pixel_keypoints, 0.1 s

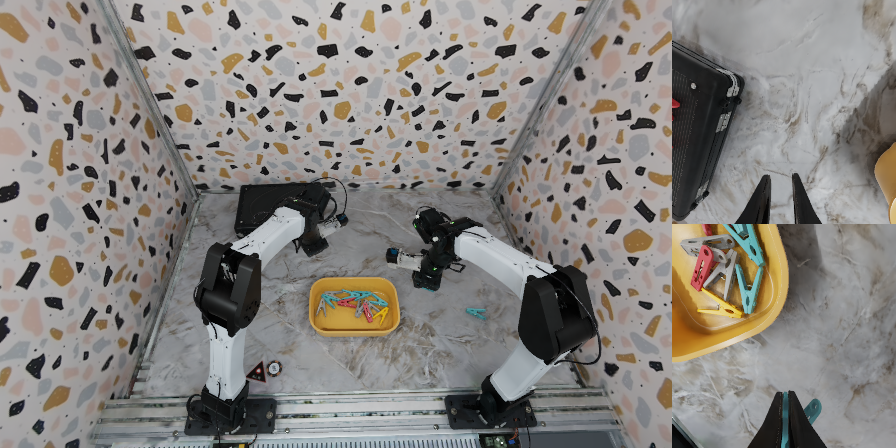R 226 164 880, -17 61 78, 35 -70 62, 4. L -67 62 946, 5 35 94, 50 80 -32, 18. Camera 879, 2 -64 -77

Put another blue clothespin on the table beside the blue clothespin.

R613554492592587502594580495 L475517473483545475479531474
